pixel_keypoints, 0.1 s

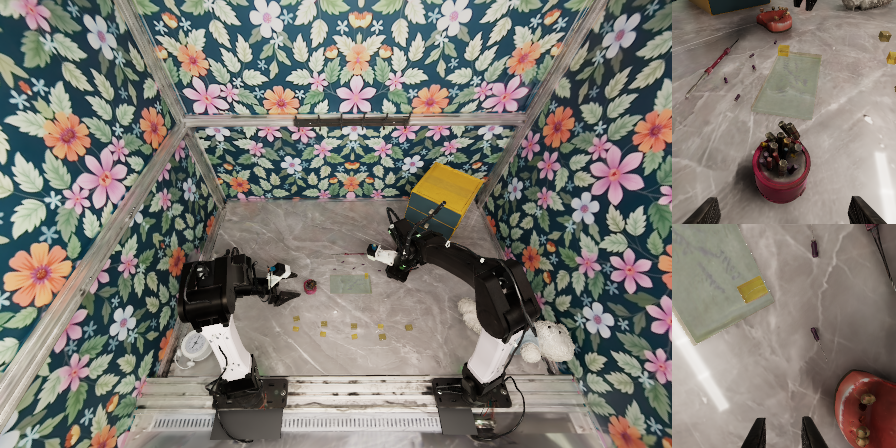R 189 168 937, -20 49 85, 44 -73 52, 20. L -138 208 928, 92 6 39, 21 75 -62, 71. Camera 906, -1 -63 -78

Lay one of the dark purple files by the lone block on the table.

R565541528550572520551561516 L423593500461608503458576497
